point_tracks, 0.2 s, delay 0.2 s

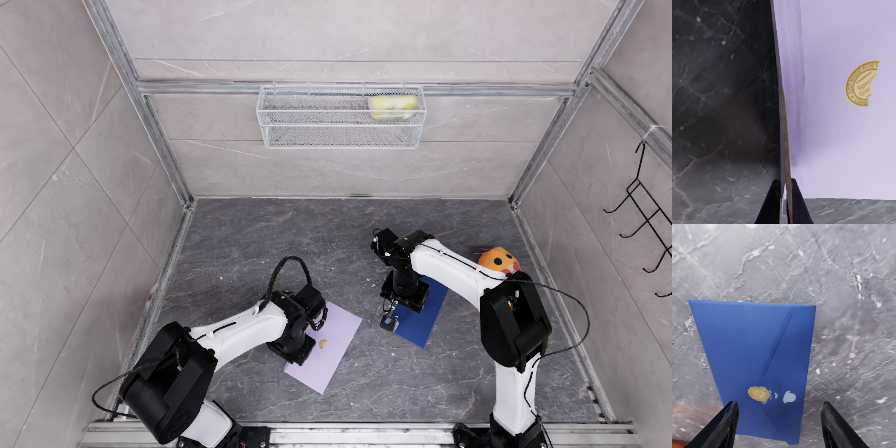R 179 211 916, 11 65 75, -86 -32 40, 59. L -108 323 867, -4 62 78, 86 42 -29, 3. Camera 905, 1 -64 -77
0: (405.7, 280.0, 0.826)
1: (418.0, 310.3, 0.901)
2: (390.0, 298.1, 0.932)
10: (289.6, 335.9, 0.773)
11: (296.6, 356.3, 0.863)
12: (288.9, 351.4, 0.870)

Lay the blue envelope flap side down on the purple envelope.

0: (401.9, 290.4, 0.850)
1: (413.9, 318.6, 0.926)
2: (386.6, 306.1, 0.957)
10: (289.6, 335.9, 0.773)
11: (296.0, 356.0, 0.864)
12: (289.4, 351.7, 0.870)
